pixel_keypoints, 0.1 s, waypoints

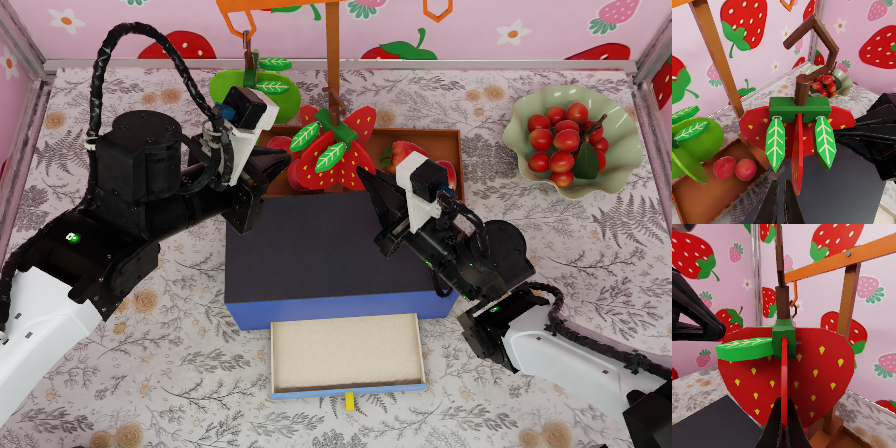R 38 -60 693, -70 -69 20, 71 -64 29, 3. L -67 -73 655, 67 -38 64, 68 65 -34, 5. Camera 867, -1 -43 -90

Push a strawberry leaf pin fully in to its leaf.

R603529501526433501537420499 L359453507449409509438393506
